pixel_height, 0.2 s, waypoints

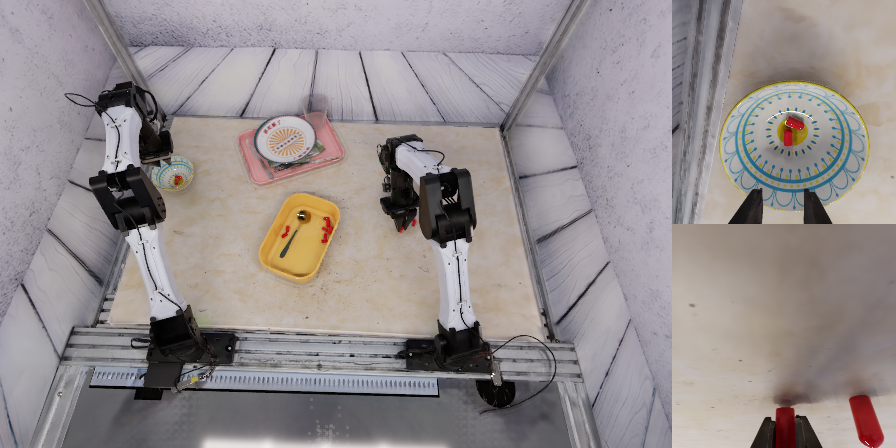R 189 928 508, 10 92 -38, 97 0 26, 10. L -478 842 664, -4 99 13, 96 0 27, 22. Camera 951, 1 87 48, 100 -1 0

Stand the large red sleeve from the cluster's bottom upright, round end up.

R397225020503500501493 L163162109500500500501
